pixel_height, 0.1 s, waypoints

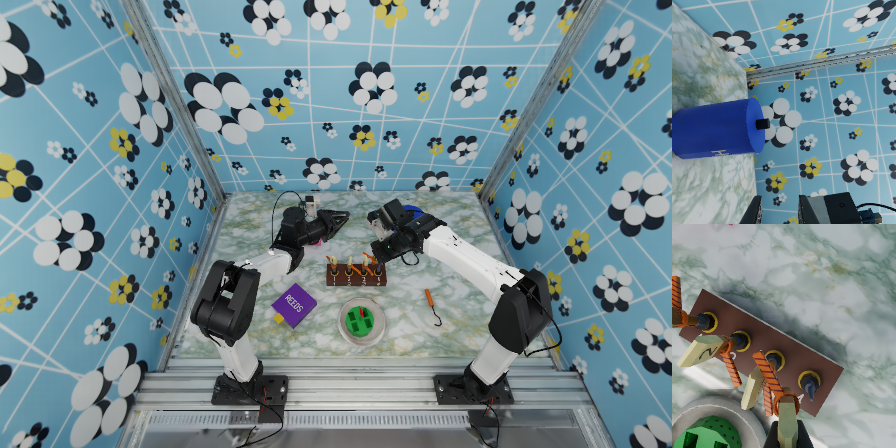R 125 720 457, -28 91 31, 87 11 48, 8. L 25 651 550, 84 8 54, 17 -98 -12, 21. Camera 884, 0 78 62, 100 1 0

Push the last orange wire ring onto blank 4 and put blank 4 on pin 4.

R384252172506499489492 L324225174505475545501
